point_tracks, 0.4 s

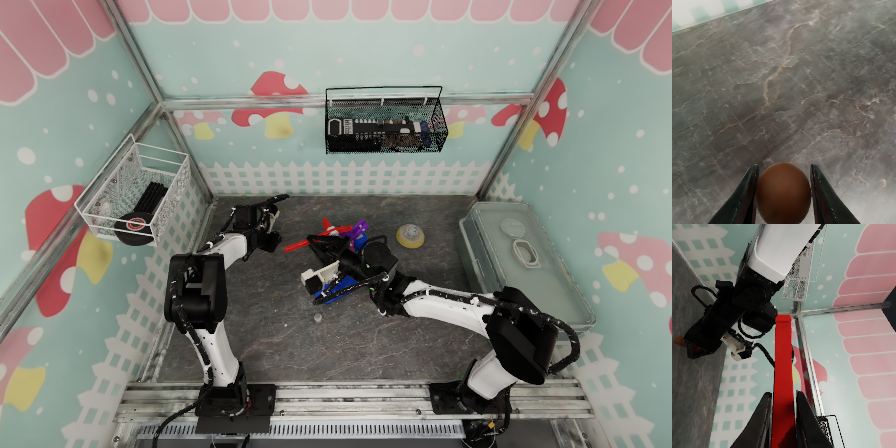R -60 44 722, -85 -45 29, 9 -65 -75, 17. L -219 47 1007, 25 1 97, 92 30 -24, 38. Camera 883, 0 -63 -78
0: (353.5, 265.1, 0.687)
1: (312.0, 246.1, 0.735)
2: (312.4, 237.2, 0.708)
10: (255.6, 239.1, 0.891)
11: (280.7, 240.1, 1.000)
12: (266.4, 235.0, 1.014)

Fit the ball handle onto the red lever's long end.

0: (353.6, 265.2, 0.687)
1: (312.1, 244.9, 0.731)
2: (312.4, 238.7, 0.712)
10: (252.2, 244.1, 0.886)
11: (280.0, 230.6, 0.982)
12: (265.8, 225.5, 0.995)
